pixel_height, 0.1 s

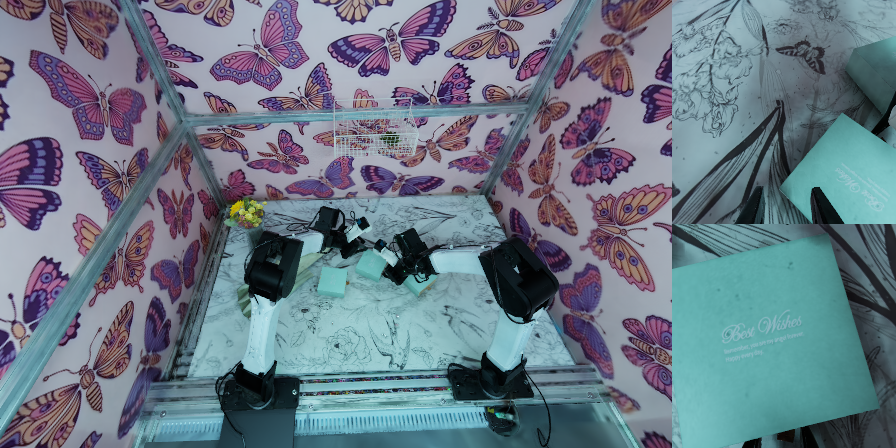R 160 847 505, -39 86 33, 66 1 75, 25. L 78 804 590, 80 57 21, 26 0 -97, 30. Camera 872, -2 76 65, 100 2 0

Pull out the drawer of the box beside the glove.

R388271026501502500499 L363246068499500500500
